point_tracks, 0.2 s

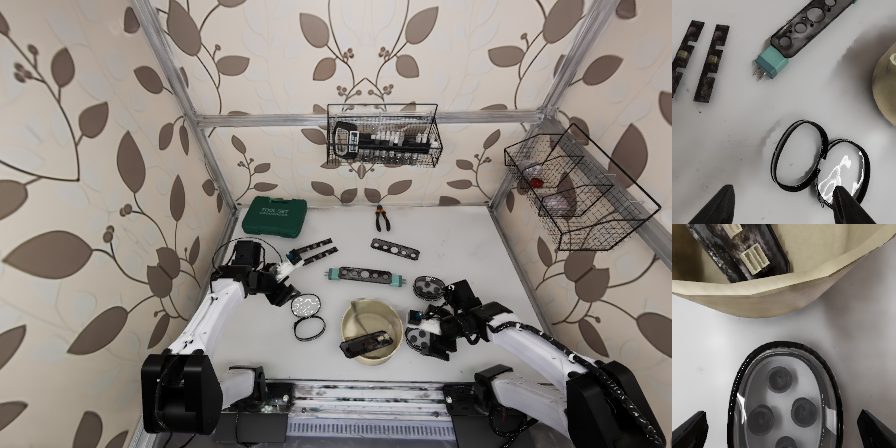R 261 329 821, -45 50 74, 21 -75 63, 93. L -135 184 832, 52 25 82, 59 58 -56, 62. Camera 887, -4 -66 -75
0: (455.8, 326.5, 0.732)
1: (424.5, 355.7, 0.786)
2: (424.8, 317.2, 0.856)
10: (261.0, 282.4, 0.734)
11: (297.9, 295.5, 0.809)
12: (284.0, 276.1, 0.854)

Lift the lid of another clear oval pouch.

0: (454.0, 325.0, 0.739)
1: (423.8, 355.3, 0.790)
2: (423.9, 317.3, 0.864)
10: (261.0, 282.3, 0.734)
11: (298.1, 295.5, 0.808)
12: (284.0, 275.9, 0.855)
